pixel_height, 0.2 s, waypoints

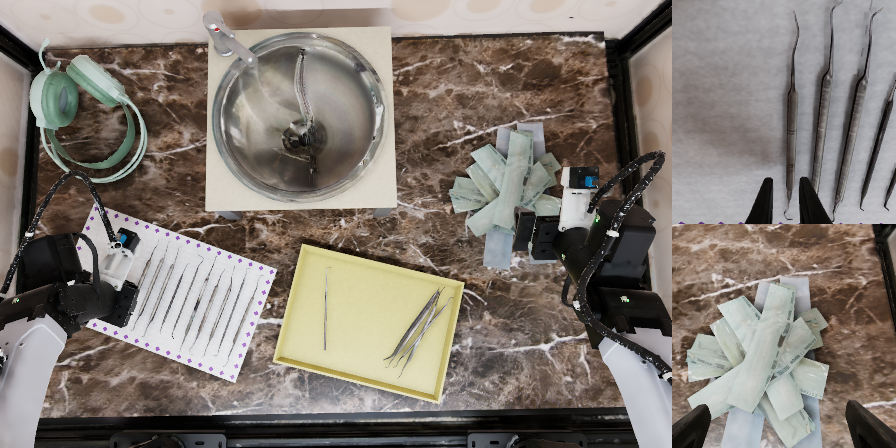R 333 771 122, -1 78 63, 100 -1 2, 94. L -383 850 -9, 3 100 9, 94 0 -34, 16. Camera 885, -2 99 13, 100 2 0

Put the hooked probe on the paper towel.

R549212115500500500500 L138296073499494500499
